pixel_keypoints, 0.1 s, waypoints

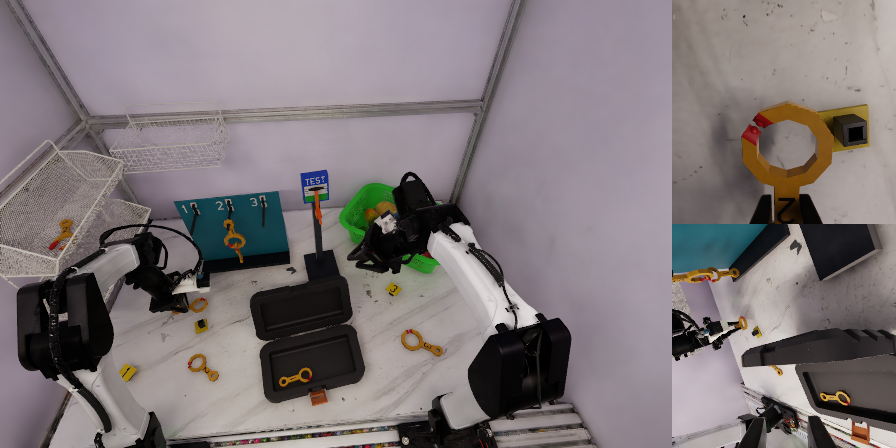R 47 81 714, -69 36 63, 67 64 36, 24. L -416 225 864, 23 67 71, 24 67 -70, 12. Camera 822, -1 -70 -72

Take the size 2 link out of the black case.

R563529500513544498528564502 L321586521347623528347614517
